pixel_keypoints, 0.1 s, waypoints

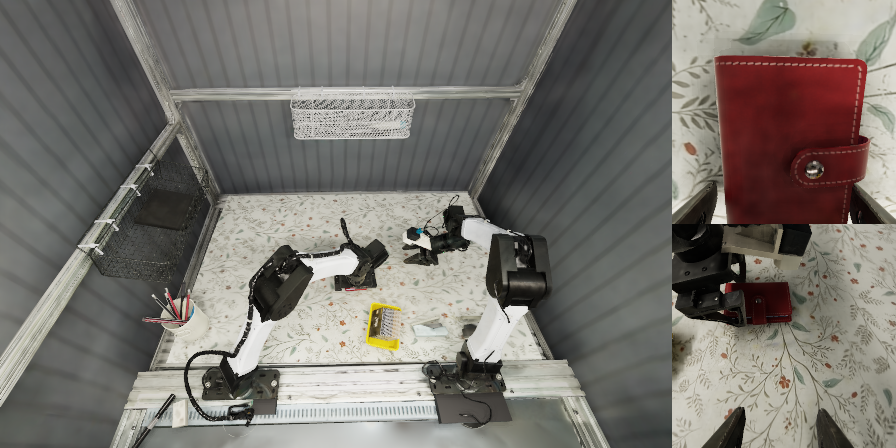R 238 102 915, -76 34 55, 6 -81 58, 45. L 63 206 948, 1 43 90, 100 -8 3, 88. Camera 876, -1 -64 -77

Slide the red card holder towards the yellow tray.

R600528503570562492565542490 L519576494529588495502591493
